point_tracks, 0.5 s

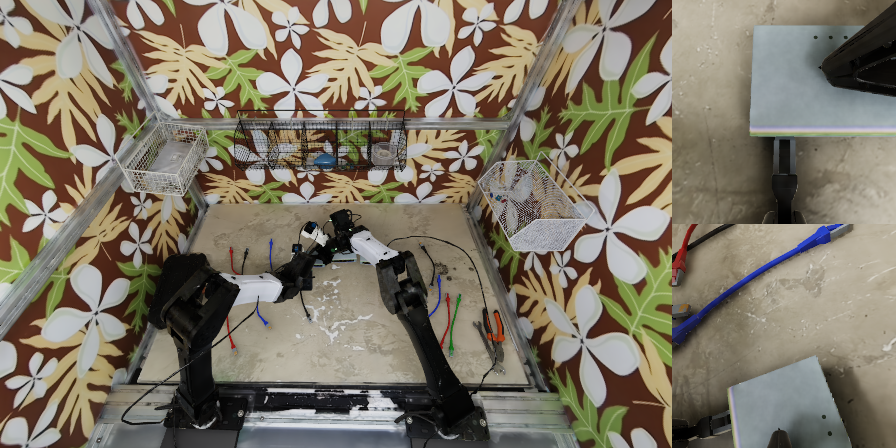R -92 114 1022, -78 37 50, 27 -53 81, 0. L -123 181 986, 3 2 100, 100 0 -3, 6. Camera 886, -2 -65 -76
0: (336.7, 244.8, 0.962)
1: (309.6, 257.5, 1.014)
2: (311.5, 254.1, 1.030)
10: (294.7, 282.4, 0.866)
11: (304.4, 276.1, 0.985)
12: (297.1, 276.0, 0.986)

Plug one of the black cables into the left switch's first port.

0: (337.4, 249.4, 0.979)
1: (311.7, 262.9, 1.033)
2: (313.7, 259.6, 1.049)
10: (294.3, 280.5, 0.870)
11: (303.3, 274.3, 0.989)
12: (297.5, 274.3, 0.990)
